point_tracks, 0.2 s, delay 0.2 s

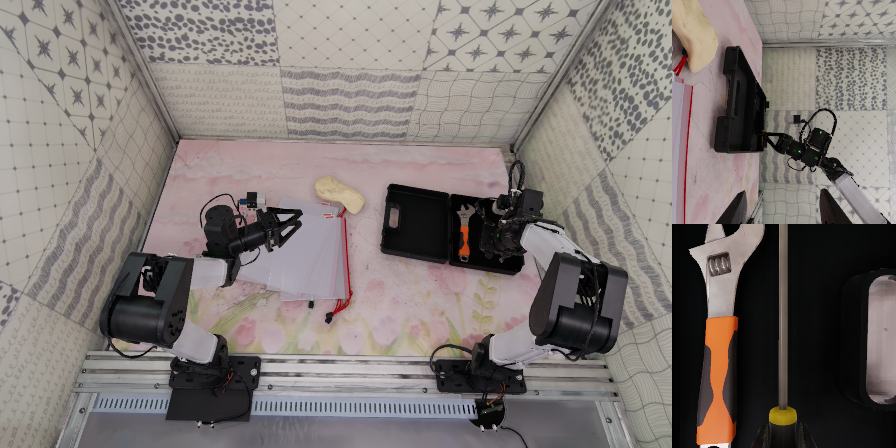R 414 52 963, 3 15 99, 98 17 -6, 16. L -97 -11 867, 87 -35 35, 11 -55 -83, 43. Camera 889, 2 -54 -84
0: (509.0, 238.2, 0.845)
1: (482.6, 242.0, 0.964)
2: (495.9, 244.3, 0.962)
10: (249.0, 237.1, 0.825)
11: (296.4, 211.9, 0.841)
12: (295.9, 226.5, 0.893)

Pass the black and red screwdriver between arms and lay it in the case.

0: (509.0, 240.6, 0.867)
1: (487.3, 242.2, 0.987)
2: (494.7, 243.5, 0.985)
10: (248.9, 237.0, 0.825)
11: (296.3, 211.6, 0.841)
12: (295.8, 226.5, 0.894)
